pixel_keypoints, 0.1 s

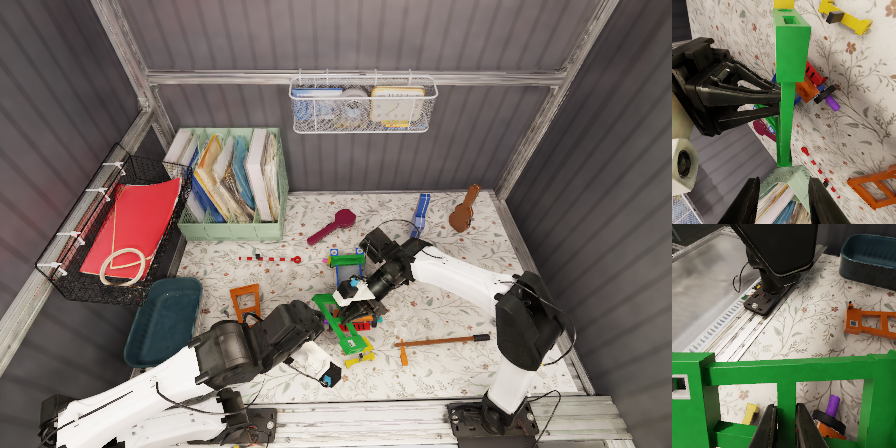R 19 222 759, -71 69 12, -52 -63 57, 12. L -48 211 683, 40 0 92, -61 75 27, 33. Camera 894, 0 -63 -78

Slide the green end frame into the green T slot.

R544589491508646485504636476 L447675500472659499484637501
